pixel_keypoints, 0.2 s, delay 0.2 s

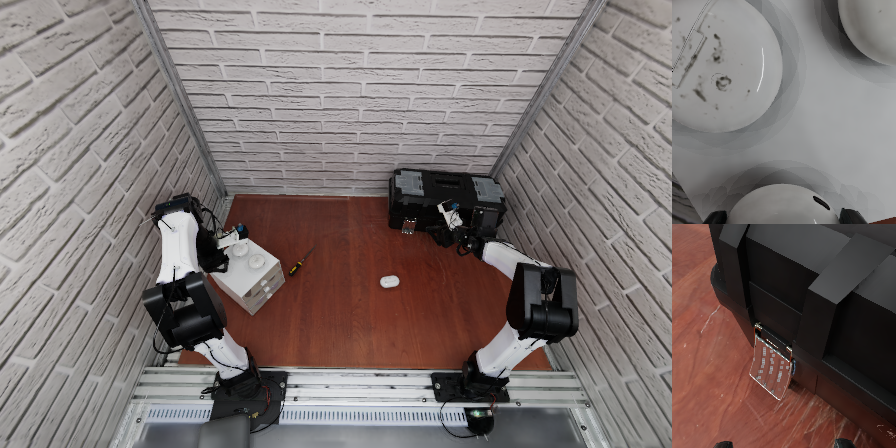R 346 10 948, -49 -24 84, 84 -41 37, 43. L -346 115 803, 6 58 81, 56 66 -51, 50. Camera 877, 2 -63 -78

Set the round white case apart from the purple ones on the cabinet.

R628518500590511498605498502 L368525516389562527386552500
